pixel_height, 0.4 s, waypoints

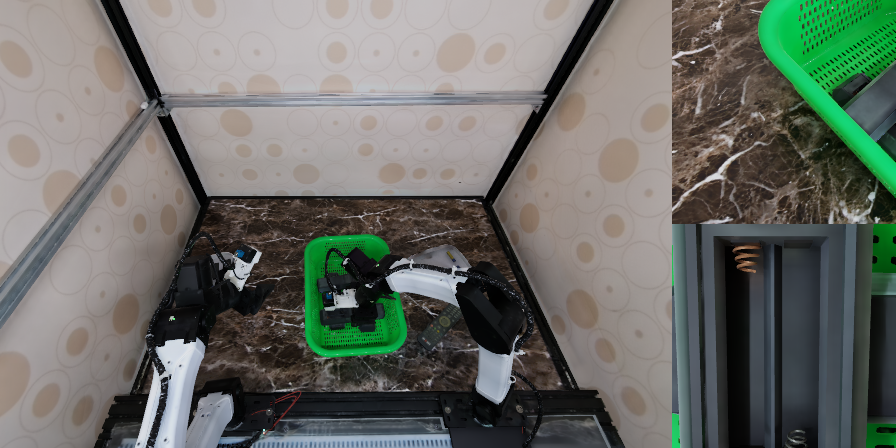R 56 840 374, -30 95 -3, -12 -1 99, 65. L -185 657 374, 45 57 69, 83 1 -55, 72. Camera 881, 1 76 65, 100 -1 0

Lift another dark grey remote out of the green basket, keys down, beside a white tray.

R353313040500500500438 L258281223500500500501
